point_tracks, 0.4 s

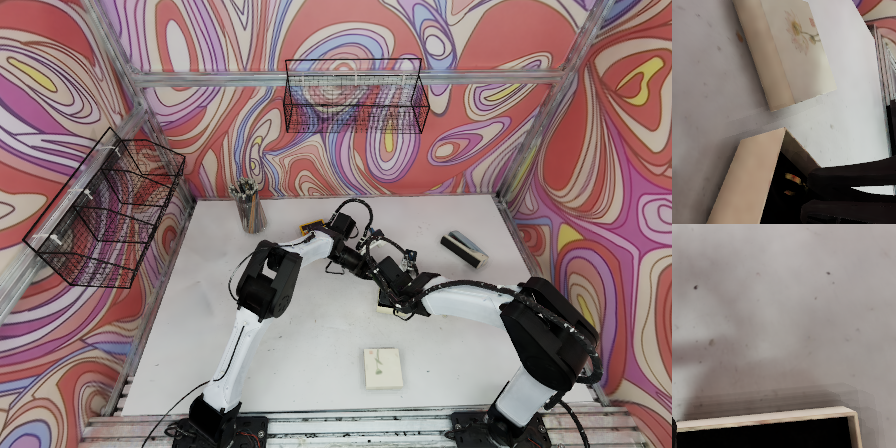R 176 188 890, 12 11 99, 96 23 -14, 17. L 135 154 914, 87 49 8, 13 -7 -99, 0. Camera 845, -1 -66 -75
0: (402.8, 296.7, 0.772)
1: (392.7, 290.0, 0.893)
2: (405.7, 293.4, 0.888)
10: (346.9, 257.4, 0.905)
11: (384.2, 278.2, 0.905)
12: (382.3, 277.5, 0.924)

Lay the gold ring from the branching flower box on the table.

0: (404.9, 295.5, 0.771)
1: (395.7, 288.3, 0.892)
2: (408.6, 291.7, 0.886)
10: (347.0, 257.2, 0.905)
11: (384.3, 278.0, 0.904)
12: (382.4, 277.3, 0.924)
